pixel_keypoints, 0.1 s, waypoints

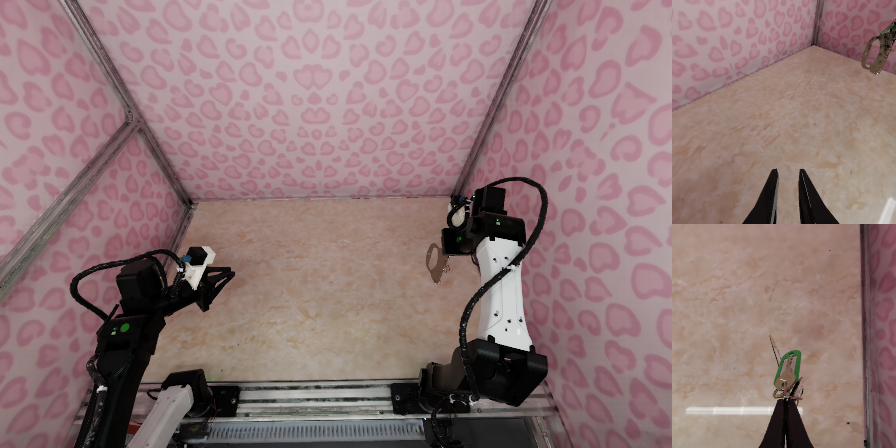R 311 56 764, 0 18 98, 100 -2 0, 1. L -270 123 702, 65 -30 70, 72 52 -45, 16. Camera 885, -1 -64 -77

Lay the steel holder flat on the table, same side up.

R635522500611531500616531500 L343609497398582493388566498
